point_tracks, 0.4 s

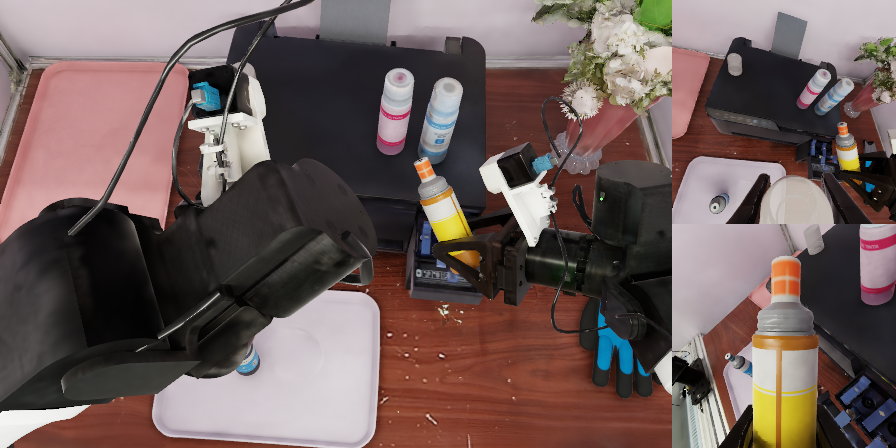R 128 18 637, -82 -15 55, 56 -43 71, 36. L -40 -27 475, 17 -44 88, 96 -11 -24, 36. Camera 830, 0 -46 -89
0: (566.9, 261.3, 0.572)
1: (442.1, 252.3, 0.618)
2: (463.1, 229.5, 0.657)
10: (239.2, 265.3, 0.369)
11: (319.6, 187.3, 0.468)
12: (254.5, 195.5, 0.481)

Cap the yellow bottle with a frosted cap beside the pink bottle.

0: (522.5, 296.8, 0.551)
1: (411.2, 242.6, 0.602)
2: (435.5, 221.9, 0.620)
10: (239.4, 265.4, 0.369)
11: (310.0, 188.6, 0.470)
12: (263.7, 194.4, 0.479)
